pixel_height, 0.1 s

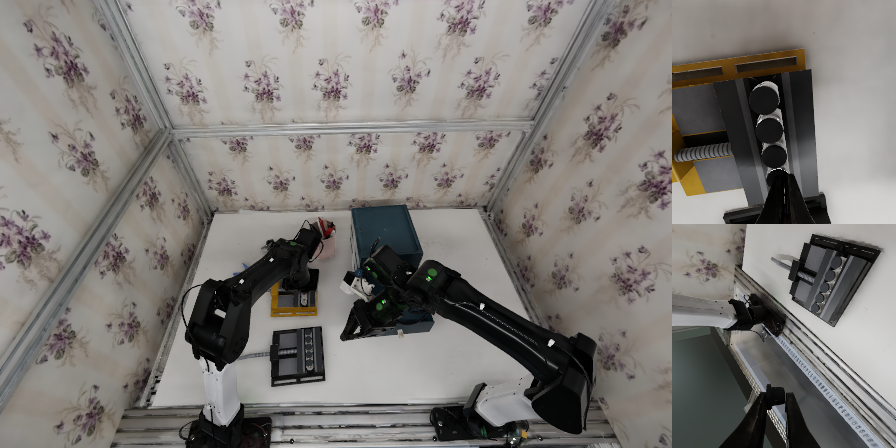R 19 662 260, -67 70 -25, 62 71 32, 13. L -109 834 470, 5 99 15, 99 -4 -10, 0. Camera 904, -1 75 66, 100 2 0

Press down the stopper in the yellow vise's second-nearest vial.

R349335242500500500497 L303285118506505499514
